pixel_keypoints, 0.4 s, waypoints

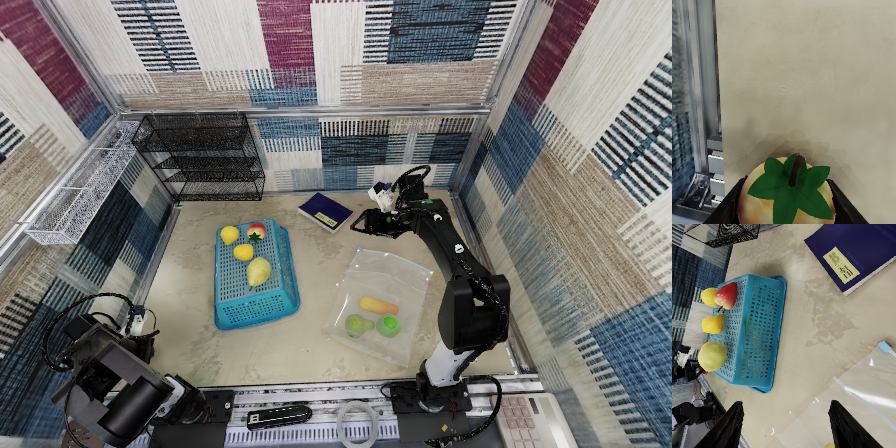R 74 12 835, -71 17 68, 70 14 70, 60. L -546 363 814, -17 46 87, 98 1 18, 53. Camera 883, -2 -62 -79

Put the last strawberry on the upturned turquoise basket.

R561495500517503500534509500 L268671397307678410280677415
